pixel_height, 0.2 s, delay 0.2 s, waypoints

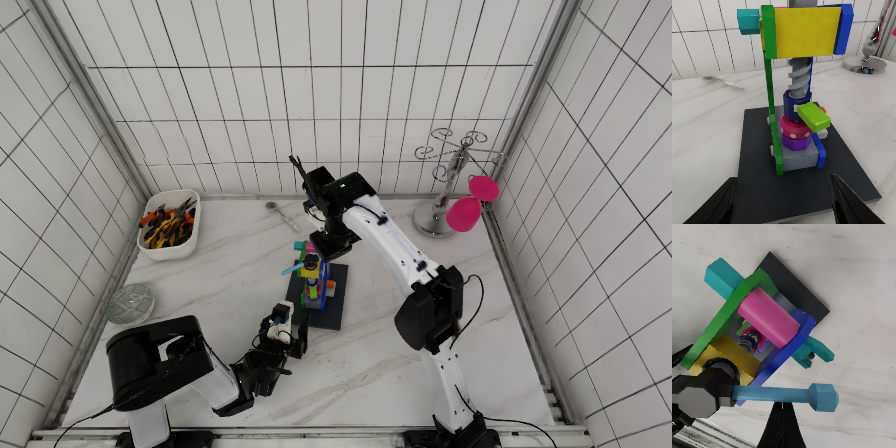R -13 688 493, -11 98 16, 83 0 56, 0. L -107 808 397, 29 21 93, 96 0 -30, 62. Camera 893, -1 76 65, 100 1 0

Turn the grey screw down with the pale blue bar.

R315240204515497510501 L295315085499500500501
